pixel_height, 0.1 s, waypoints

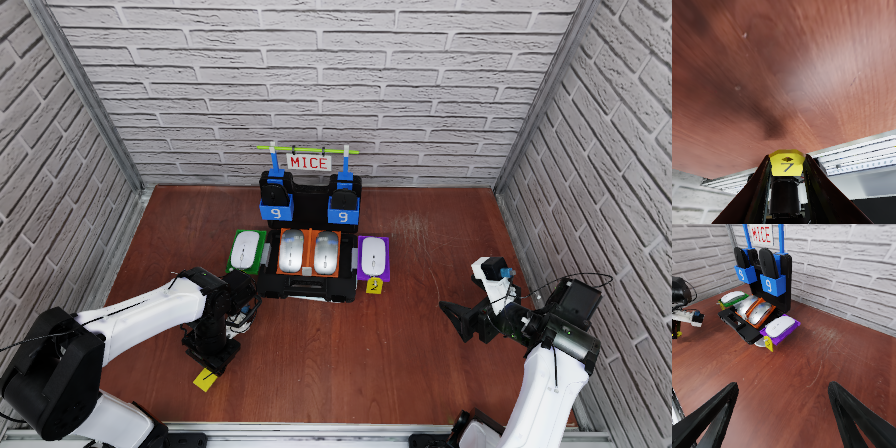R 252 639 354, -56 41 72, 79 1 61, 92. L -251 822 274, -14 97 -22, 85 0 -53, 35. Camera 881, 1 77 63, 100 -2 0

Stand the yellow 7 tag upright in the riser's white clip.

R462293242500500500501 L221352089513498496495
